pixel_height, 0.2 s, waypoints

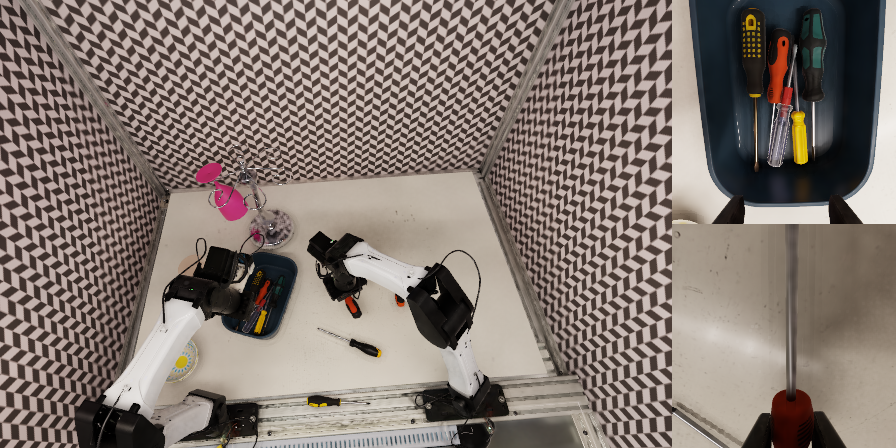R 1 933 382, 0 100 1, 89 -1 45, 21. L -259 848 321, 8 96 27, 96 -1 -27, 48. Camera 993, -2 84 55, 100 3 0

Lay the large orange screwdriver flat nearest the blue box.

R336288065499530500479 L242305145500500500501
